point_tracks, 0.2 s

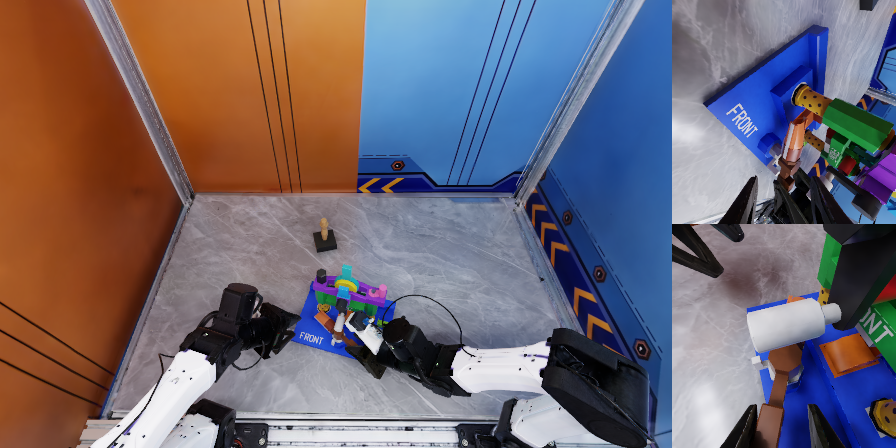R 45 282 822, -69 4 72, 54 -63 56, 34. L -100 237 807, 60 12 79, 36 -92 -14, 40. Camera 872, -1 -66 -75
0: (396.3, 355.2, 0.735)
1: (349.0, 353.0, 0.807)
2: (360.6, 334.3, 0.836)
10: (251.9, 332.8, 0.712)
11: (297.2, 314.5, 0.803)
12: (288.3, 337.3, 0.811)

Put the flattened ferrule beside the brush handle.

0: (398.2, 355.2, 0.733)
1: (350.0, 352.3, 0.804)
2: (361.4, 333.6, 0.833)
10: (251.8, 332.8, 0.712)
11: (297.1, 314.4, 0.803)
12: (288.3, 337.2, 0.811)
